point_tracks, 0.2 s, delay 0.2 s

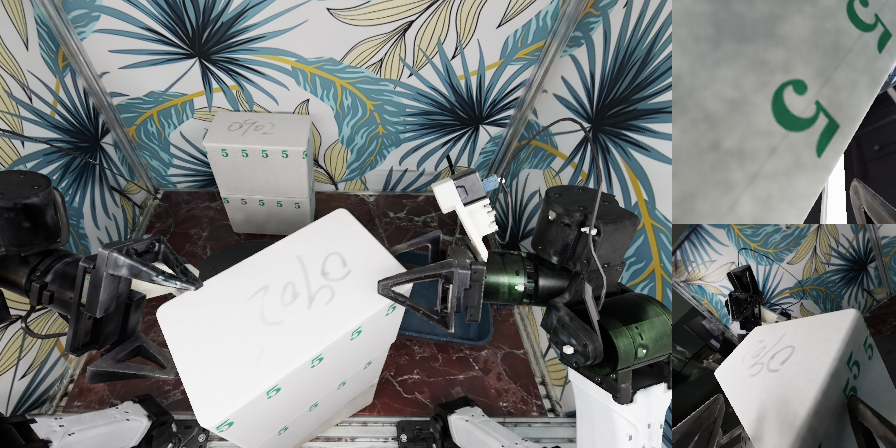R 63 53 393, -98 -4 17, 17 -23 96, 94. L -157 102 340, 94 33 -10, 31 -93 -21, 94. Camera 877, 2 -63 -78
0: (503.0, 277.1, 0.373)
1: (389.8, 291.2, 0.339)
2: (392.0, 254.4, 0.448)
10: (73.9, 284.4, 0.353)
11: (190.5, 275.5, 0.329)
12: (166.0, 375.2, 0.352)

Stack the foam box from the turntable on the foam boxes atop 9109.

0: (495.2, 272.7, 0.384)
1: (386.4, 288.0, 0.346)
2: (386.6, 258.7, 0.457)
10: (90.5, 274.3, 0.366)
11: (205.4, 261.8, 0.345)
12: (184.2, 357.2, 0.371)
